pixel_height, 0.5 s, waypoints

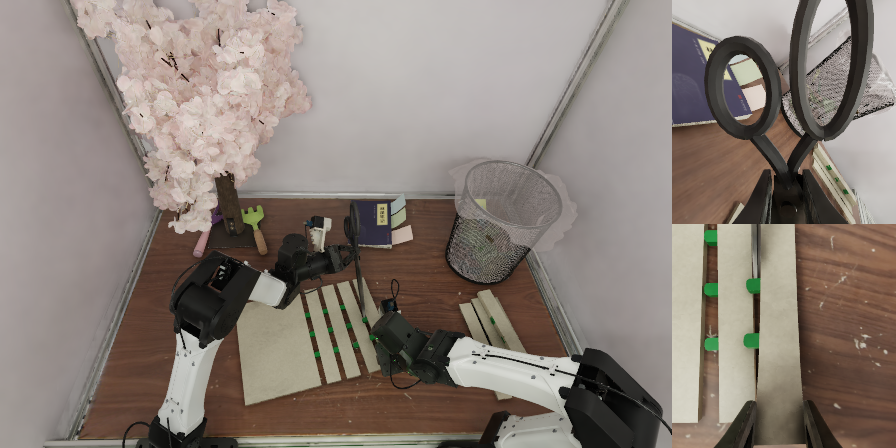R 144 841 358, -13 87 47, 96 -1 27, 32. L 63 782 597, 86 15 48, 40 -78 -47, 22. Camera 888, 2 75 66, 100 -2 0

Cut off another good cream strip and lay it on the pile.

R390350048501500501468 L367265106497520497478
